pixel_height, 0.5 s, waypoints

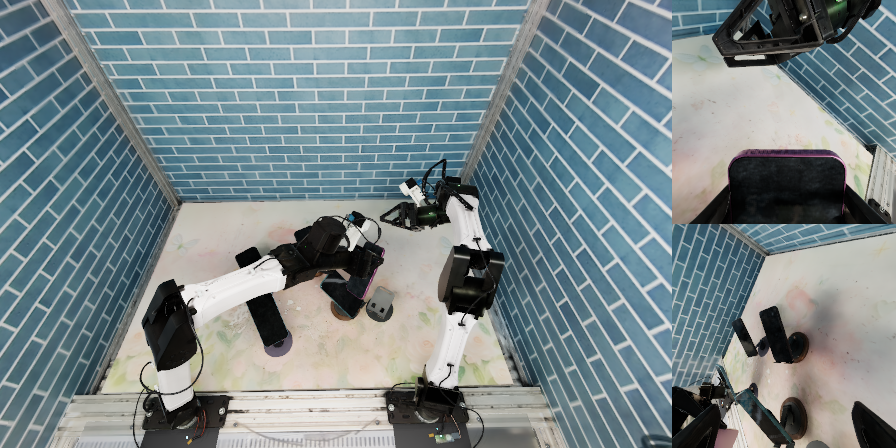R 158 664 574, -87 44 22, 49 74 46, 93. L 87 653 440, 78 49 38, 59 -39 -71, 71. Camera 884, 0 76 65, 100 1 0

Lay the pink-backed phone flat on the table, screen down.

R376229266521489525500 L352247298494525463490
